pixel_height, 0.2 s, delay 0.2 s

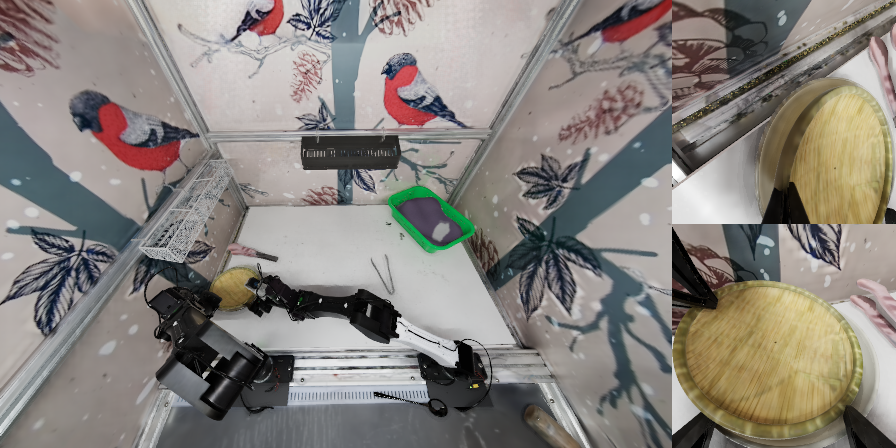R -322 755 284, -89 35 30, 32 0 95, 94. L -450 725 241, -20 82 53, 52 -37 77, 6. Camera 795, -1 77 64, 100 1 0

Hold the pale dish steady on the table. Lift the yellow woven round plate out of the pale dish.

R255293040500500500501 L214299079508498497494
